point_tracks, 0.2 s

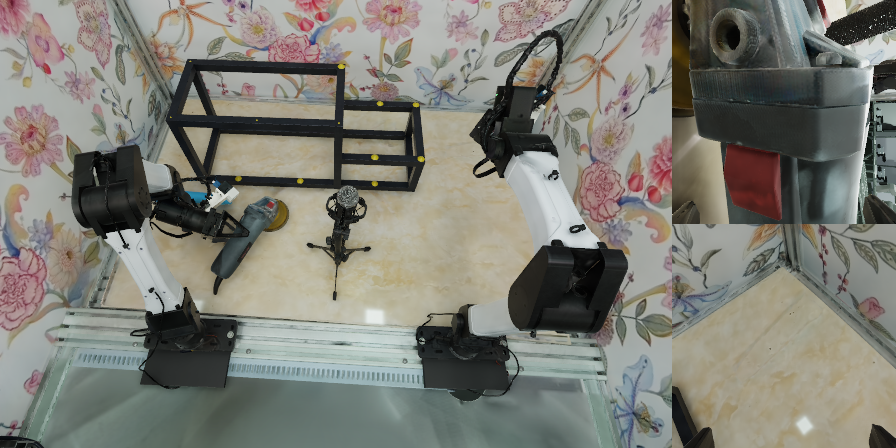R 375 -194 793, 43 -29 86, 77 62 -17, 81. L -235 27 884, 90 33 29, 36 -15 -92, 87. Camera 848, 1 -48 -88
0: (503.6, 142.0, 0.690)
1: (485.8, 123.8, 0.801)
2: (524.5, 150.0, 0.784)
10: (192.1, 218.7, 0.849)
11: (243.8, 232.3, 0.835)
12: (238.9, 237.6, 0.933)

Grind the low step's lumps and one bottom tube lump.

0: (491.5, 142.6, 0.681)
1: (469.4, 122.3, 0.790)
2: (508.1, 148.5, 0.782)
10: (182.6, 213.4, 0.826)
11: (235.6, 225.5, 0.811)
12: (232.1, 233.0, 0.909)
